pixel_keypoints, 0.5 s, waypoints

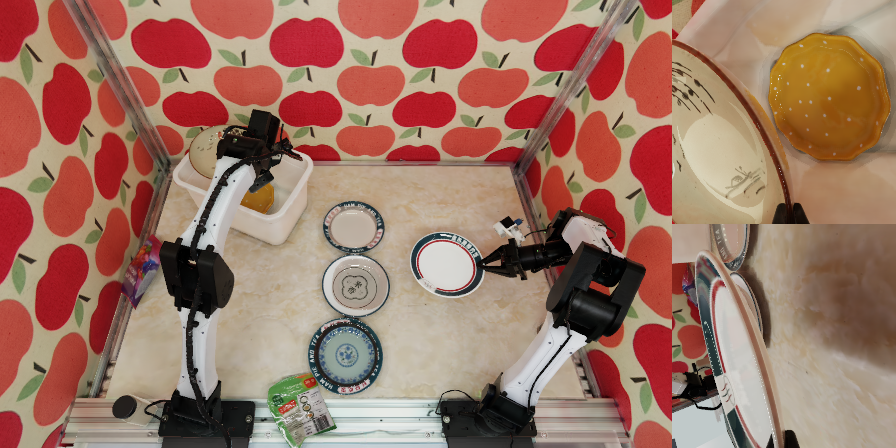R 356 101 923, -83 22 51, 55 49 68, 4. L -226 -128 940, -36 0 93, 54 81 21, 5. Camera 946, 1 -54 -84

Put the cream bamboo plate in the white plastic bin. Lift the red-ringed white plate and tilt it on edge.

R695542495640551499642553496 L424430562419447553415439556
